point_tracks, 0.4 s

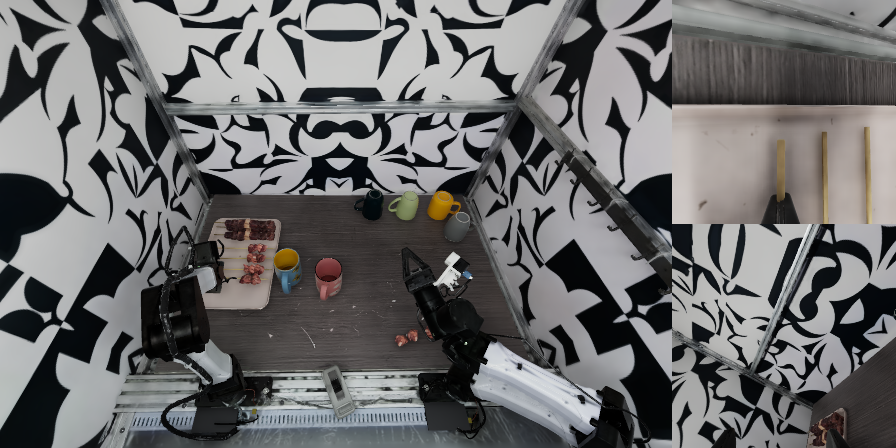R 179 77 704, -32 -85 43, 36 30 88, 52. L -429 184 973, -41 20 89, 3 -97 23, 3. Camera 909, 1 -62 -78
0: (430.3, 301.8, 0.653)
1: (405.8, 252.1, 0.672)
2: (409.9, 258.1, 0.736)
10: (211.8, 276.3, 0.867)
11: (211.3, 274.3, 0.976)
12: (210.5, 281.0, 0.971)

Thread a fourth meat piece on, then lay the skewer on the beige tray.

0: (430.3, 301.8, 0.653)
1: (405.8, 252.1, 0.673)
2: (409.9, 258.1, 0.736)
10: (211.8, 276.4, 0.867)
11: (211.3, 275.1, 0.976)
12: (210.5, 281.0, 0.971)
